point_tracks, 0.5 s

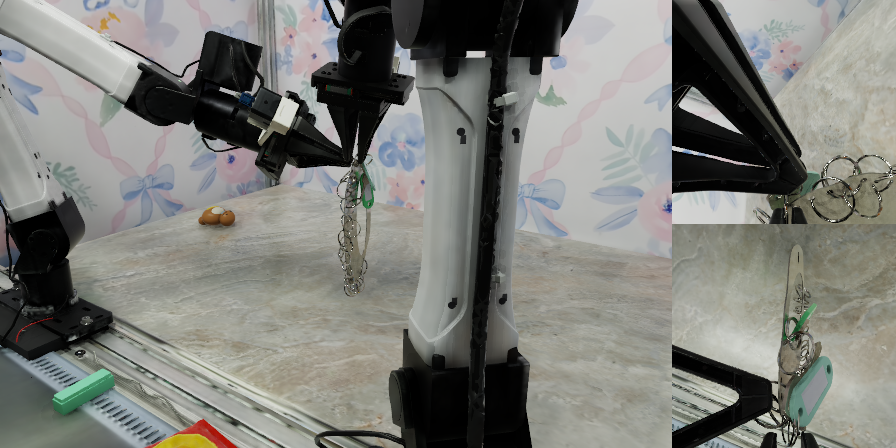R 23 -88 638, -9 85 52, 94 24 -23, 11. L 5 -83 671, 91 35 -23, -38 92 -13, 2. Camera 361, -1 -95 -31
0: (367.8, 45.4, 0.575)
1: (343.3, 146.7, 0.641)
2: (368.2, 152.1, 0.634)
10: (255.5, 127.6, 0.698)
11: (337.0, 165.0, 0.670)
12: (343.7, 149.3, 0.673)

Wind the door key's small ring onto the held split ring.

0: (367.8, 45.3, 0.575)
1: (343.4, 146.6, 0.641)
2: (368.1, 152.0, 0.634)
10: (255.4, 127.5, 0.698)
11: (337.2, 164.2, 0.670)
12: (343.4, 149.7, 0.672)
